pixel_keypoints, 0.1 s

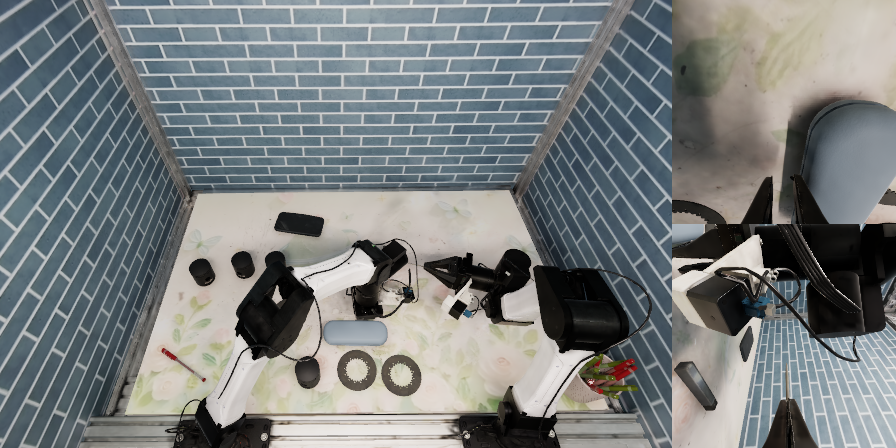R 230 105 863, -96 -21 19, -1 -65 -76, 2. L 74 228 910, 0 63 77, 9 77 -63, 16. Camera 889, 0 -64 -77

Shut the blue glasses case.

R643581500592567497594561503 L531597495528644491526620497
